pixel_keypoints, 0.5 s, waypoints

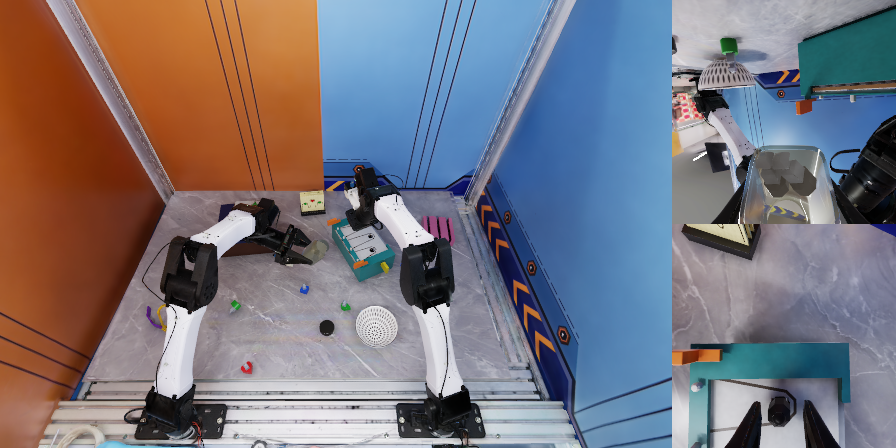R 71 -4 1027, -18 26 95, 90 -35 27, 29. L -73 86 907, 93 38 2, 30 -78 55, 45. Camera 879, 0 -65 -76

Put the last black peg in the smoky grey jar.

R532486505514507503529497506 L436521500478533497472557503
